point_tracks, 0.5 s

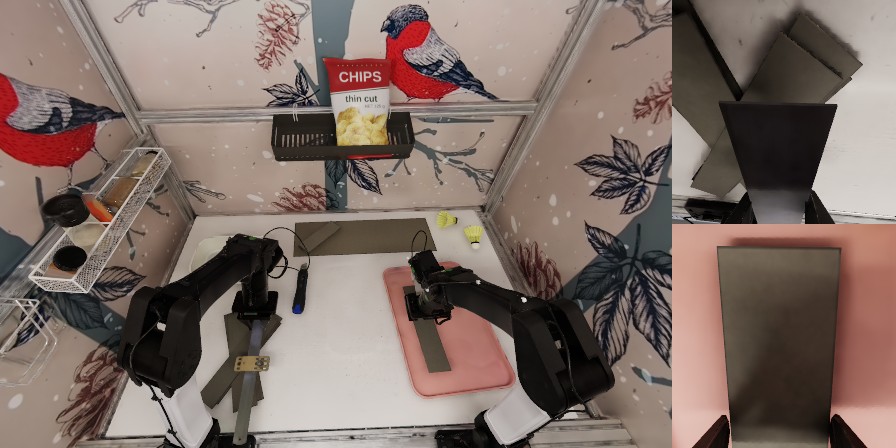R 245 252 829, 4 51 86, 99 -10 2, 56. L -201 260 749, -8 85 52, 100 4 8, 27. Camera 811, -1 -68 -73
0: (432.0, 300.2, 0.726)
1: (408.5, 313.7, 0.828)
2: (434.9, 310.7, 0.830)
10: (254.9, 290.9, 0.686)
11: (267.3, 324.8, 0.751)
12: (248.9, 324.5, 0.747)

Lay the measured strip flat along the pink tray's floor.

0: (429.6, 301.5, 0.733)
1: (406.6, 313.3, 0.836)
2: (427.8, 310.5, 0.840)
10: (254.8, 290.9, 0.686)
11: (264.7, 324.7, 0.751)
12: (251.6, 324.6, 0.748)
